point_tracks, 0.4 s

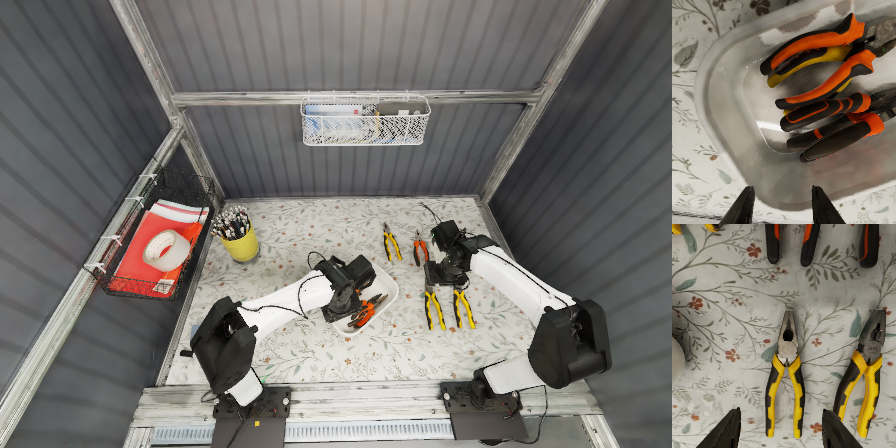R 311 175 842, 2 48 88, 100 -3 0, 51. L 17 253 792, 8 54 84, 93 -34 13, 35. Camera 884, -1 -62 -78
0: (450.9, 267.6, 0.737)
1: (425.5, 281.0, 0.842)
2: (448.6, 280.4, 0.842)
10: (339.0, 298.5, 0.691)
11: (350.6, 307.9, 0.795)
12: (333.1, 315.2, 0.788)

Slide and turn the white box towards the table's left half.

0: (450.8, 267.6, 0.737)
1: (425.4, 281.0, 0.842)
2: (448.7, 280.4, 0.842)
10: (331.4, 300.4, 0.679)
11: (343.4, 309.0, 0.785)
12: (327.7, 320.3, 0.771)
